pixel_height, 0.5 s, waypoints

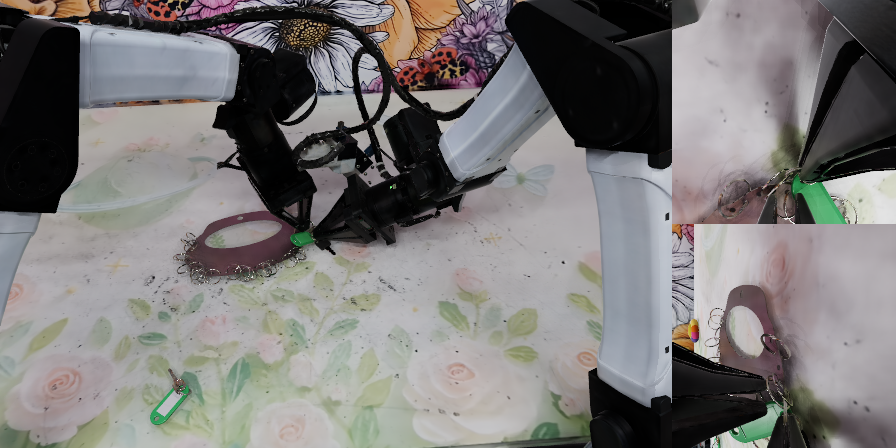R -30 497 483, -86 52 2, 51 83 23, 2. L -62 483 492, 28 96 -4, 44 -16 -89, 11. Camera 512, -1 71 71, 100 2 0

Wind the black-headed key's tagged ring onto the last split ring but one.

R322229019503525498498 L299214034497531491499
